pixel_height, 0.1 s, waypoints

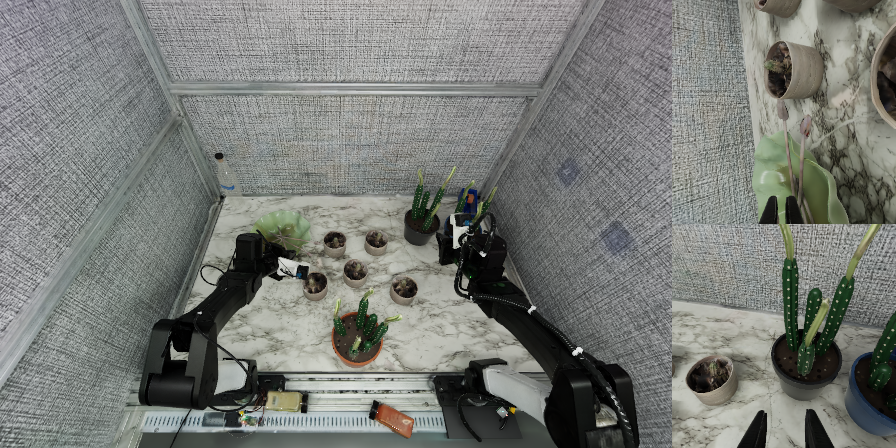R 321 656 501, -20 32 93, 98 0 21, 24. L -135 735 489, 51 52 69, -13 84 -53, 6. Camera 876, 0 77 64, 100 -1 0

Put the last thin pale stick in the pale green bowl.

R453232234509516502499 L289259107514509500494
